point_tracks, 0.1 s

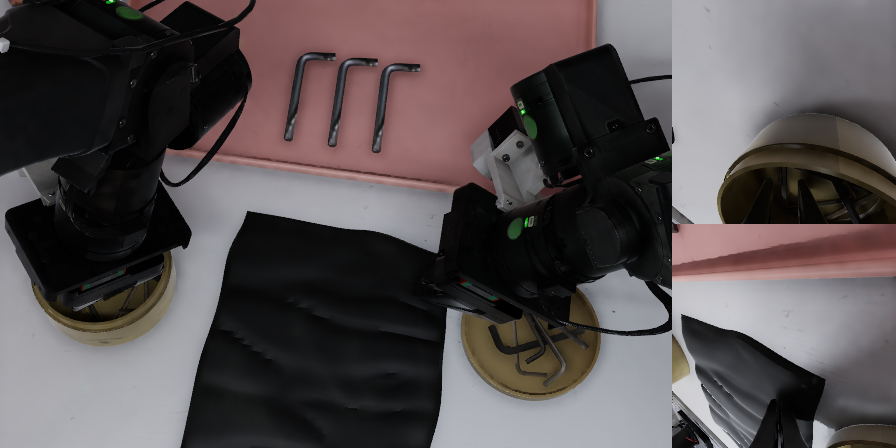R 68 45 741, -59 27 76, 79 41 47, 0. L -175 46 729, -28 52 81, 80 -34 50, 16. Camera 701, 3 -44 -90
0: (556.2, 242.3, 0.650)
1: (420.3, 280.5, 0.736)
2: (440.9, 291.0, 0.745)
10: (105.4, 196.7, 0.632)
11: (112.0, 279.5, 0.738)
12: (65.9, 298.3, 0.720)

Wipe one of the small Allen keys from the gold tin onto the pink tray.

0: (554.4, 243.3, 0.652)
1: (421.9, 281.1, 0.740)
2: (442.7, 291.4, 0.749)
10: (105.9, 200.2, 0.635)
11: (112.0, 282.6, 0.740)
12: (66.5, 301.2, 0.723)
